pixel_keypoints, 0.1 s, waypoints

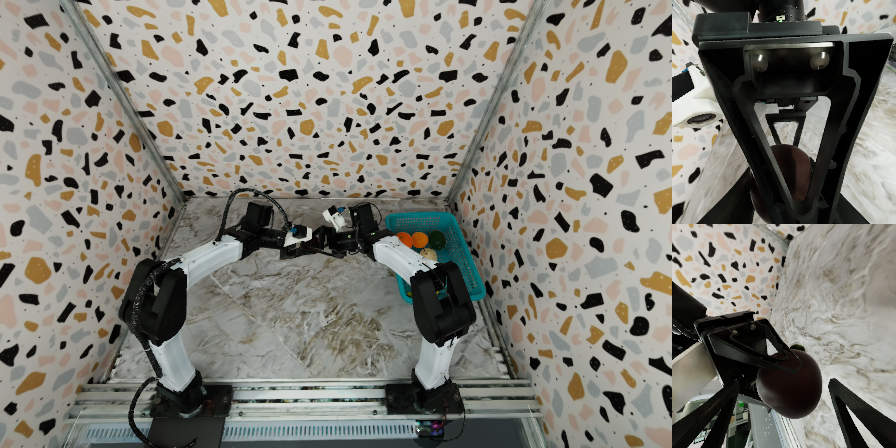R -69 67 863, -91 17 38, 41 32 85, 92. L -74 62 868, 89 16 42, 0 94 -35, 46. Camera 899, 1 -63 -78

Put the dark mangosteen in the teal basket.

R512521507465522506485537513 L437522500476535510475525492
